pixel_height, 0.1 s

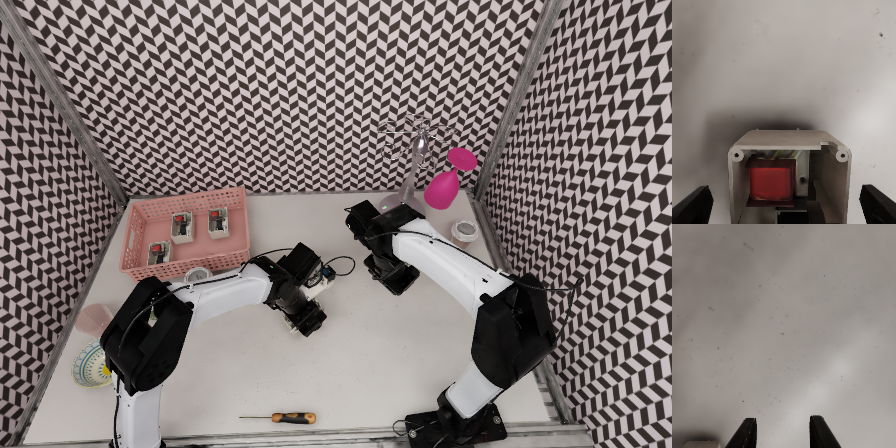R 129 720 443, 20 96 18, 65 1 -76, 33. L -75 839 430, 22 96 19, 65 0 -76, 88. Camera 874, 0 76 65, 100 0 0

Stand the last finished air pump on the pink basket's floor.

R394282155500500500499 L305313033500502500501
